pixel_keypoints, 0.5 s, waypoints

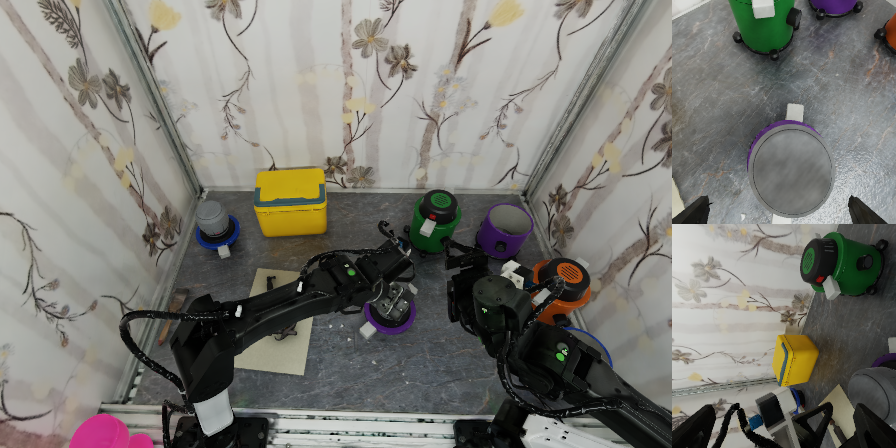R 224 82 697, -15 -52 84, 20 82 54, 98. L 113 149 825, 36 19 91, 77 49 -41, 99. Camera 920, -1 -63 -77

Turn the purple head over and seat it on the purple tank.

R646629496616522485616591498 L537594502576619498531573503
